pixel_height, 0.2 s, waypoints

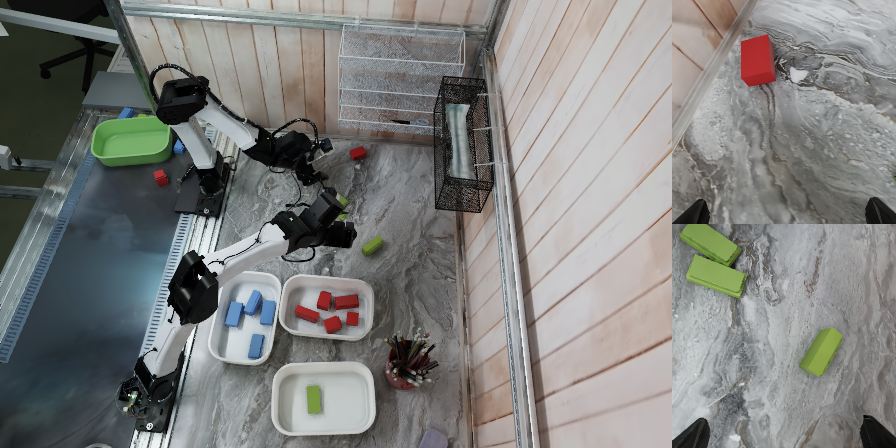R 9 1097 621, 41 80 45, 91 -31 -28, 88. L -44 1171 909, 65 67 37, 30 22 -93, 90. Camera 1233, 0 86 51, 100 0 0

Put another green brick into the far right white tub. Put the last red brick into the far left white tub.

R337214151520508502501 L335158073498492476499
